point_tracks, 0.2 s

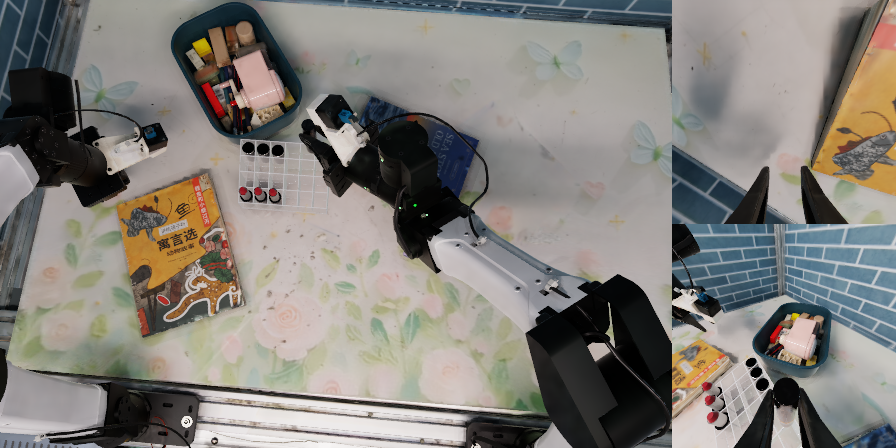R -35 -133 665, -74 -51 43, 63 -75 20, 19. L -353 -81 731, -2 2 100, 45 89 -1, 27. Camera 750, 0 -23 -97
0: (376.0, 171.1, 0.613)
1: (303.4, 142.9, 0.661)
2: (320.6, 123.9, 0.669)
10: (75.4, 162.4, 0.611)
11: (123.3, 186.9, 0.731)
12: (110.2, 161.0, 0.731)

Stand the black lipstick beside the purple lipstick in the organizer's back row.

0: (373.0, 173.8, 0.609)
1: (299.9, 142.0, 0.652)
2: (314.3, 125.4, 0.658)
10: (75.4, 162.5, 0.611)
11: (123.3, 187.0, 0.731)
12: (110.3, 161.2, 0.731)
